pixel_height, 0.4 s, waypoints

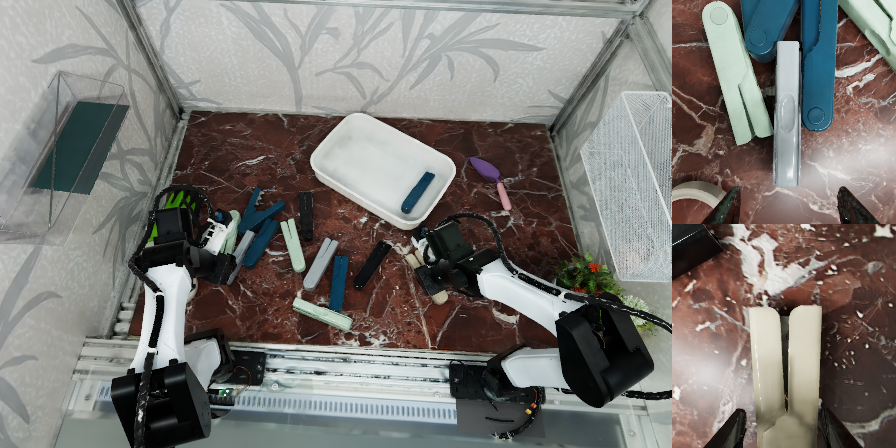R 231 923 357, -16 94 32, 90 1 44, 44. L -256 854 361, 16 91 39, 93 0 -37, 60. Camera 950, 1 88 47, 100 -1 0

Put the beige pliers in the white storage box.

R430277030497500498474 L221262096500500500499
